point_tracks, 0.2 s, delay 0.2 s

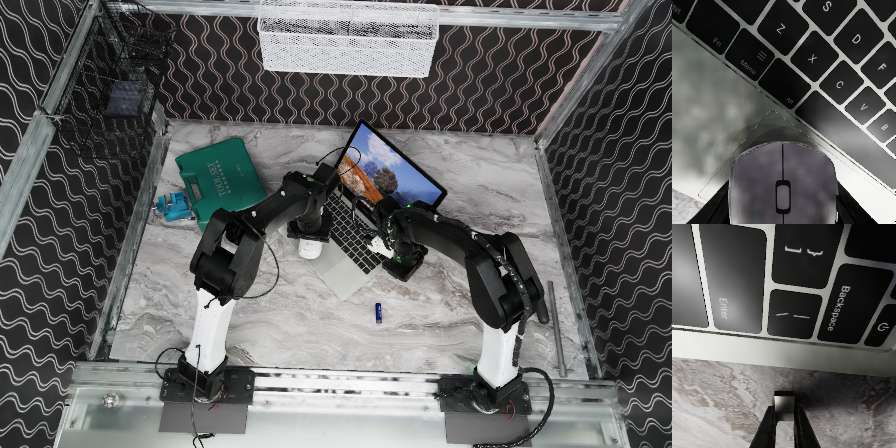R 170 126 1042, 9 55 83, 66 -65 37, 13. L -63 35 1072, 1 44 90, 99 12 -7, 57. Camera 989, 2 -47 -88
0: (406.1, 250.1, 0.942)
1: (399.7, 278.7, 1.036)
2: (407.6, 269.5, 1.048)
10: (308.7, 216.4, 0.965)
11: (326.5, 239.4, 1.070)
12: (297.1, 235.6, 1.075)

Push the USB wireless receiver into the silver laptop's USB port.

0: (399.4, 242.9, 0.949)
1: (395.7, 270.5, 1.043)
2: (400.5, 265.0, 1.051)
10: (307.7, 224.4, 0.980)
11: (321.8, 249.6, 1.081)
12: (296.4, 246.0, 1.084)
